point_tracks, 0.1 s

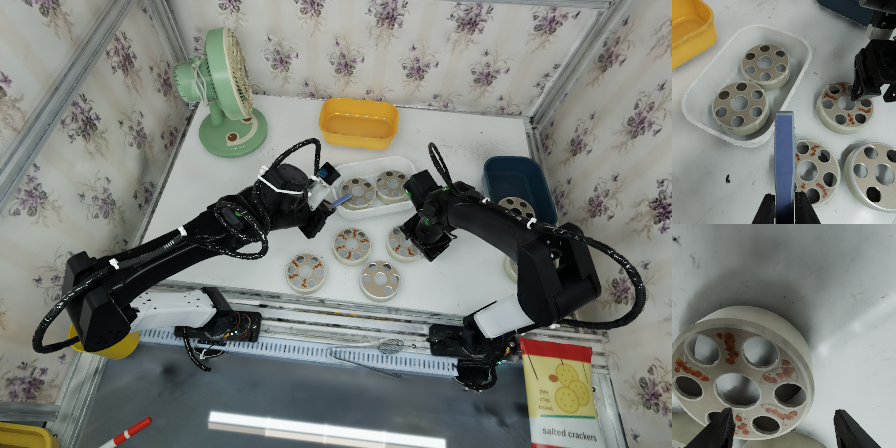R 209 55 928, -4 41 91, 64 71 -29, 57. L -16 -35 807, 62 -11 78, 62 69 -39, 10. Camera 894, 0 -49 -87
0: (431.3, 226.7, 0.819)
1: (407.6, 234.7, 0.939)
2: (429.0, 256.6, 0.917)
10: (290.1, 212.9, 0.714)
11: (333.0, 212.5, 0.802)
12: (324.8, 203.5, 0.813)

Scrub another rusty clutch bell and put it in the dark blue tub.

0: (430.4, 227.1, 0.822)
1: (406.6, 235.1, 0.942)
2: (428.1, 256.8, 0.921)
10: (290.1, 212.9, 0.714)
11: (331.7, 211.0, 0.803)
12: (326.2, 204.9, 0.811)
